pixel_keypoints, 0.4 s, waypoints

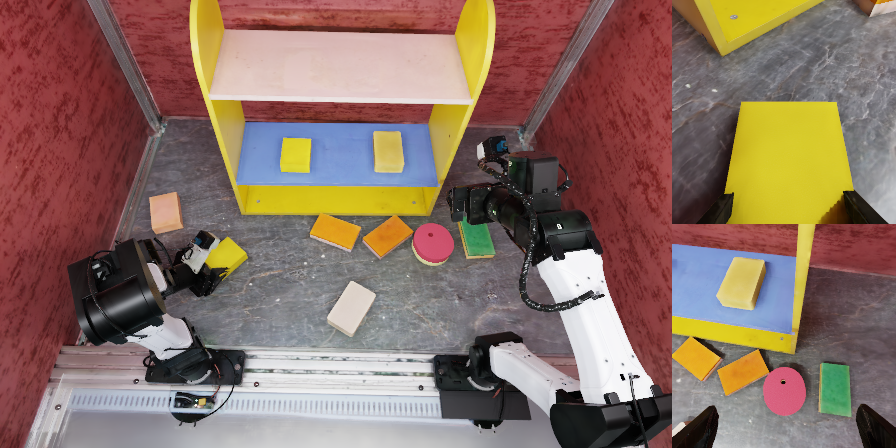R 266 -61 787, -16 -30 94, 98 -15 12, 90. L -292 97 997, 51 -20 84, 76 57 -32, 59. Camera 923, 2 -53 -85

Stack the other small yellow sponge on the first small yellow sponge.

R671478500608459500663448500 L341554432393544443372520440
